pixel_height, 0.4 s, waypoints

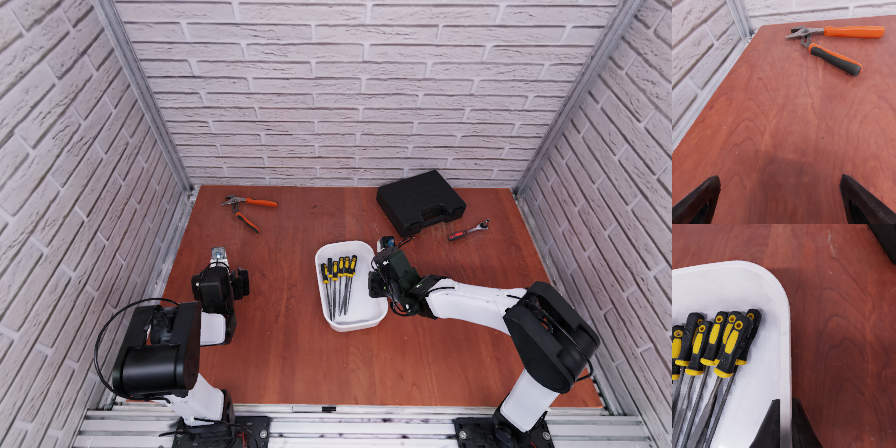R 118 820 477, -24 73 64, 97 17 17, 5. L -306 831 490, -30 47 83, 95 19 24, 85. Camera 886, 1 78 63, 100 -1 0

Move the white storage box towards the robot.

R379278056500503495495 L222274056
